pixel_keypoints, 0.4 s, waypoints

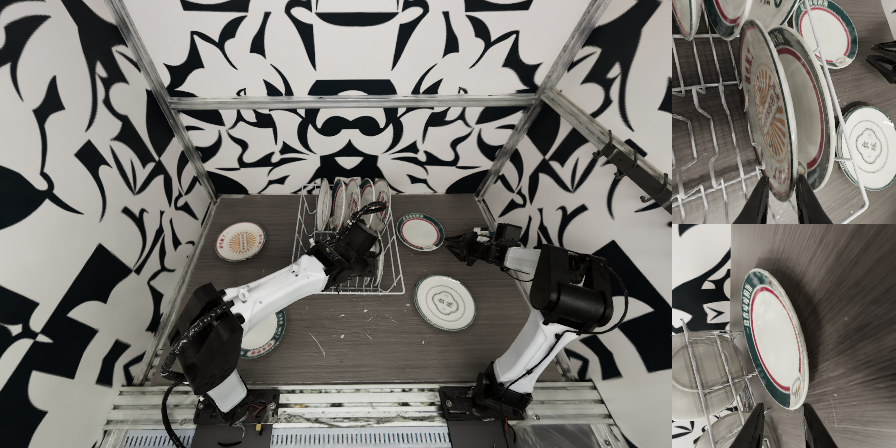R 397 67 907, -55 -16 82, 34 86 39, 25. L 89 112 741, 43 12 90, 90 -1 -43, 18. Camera 803, 1 -63 -78

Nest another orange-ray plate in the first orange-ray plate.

R647542500611518498613538502 L520555516540553515531551511
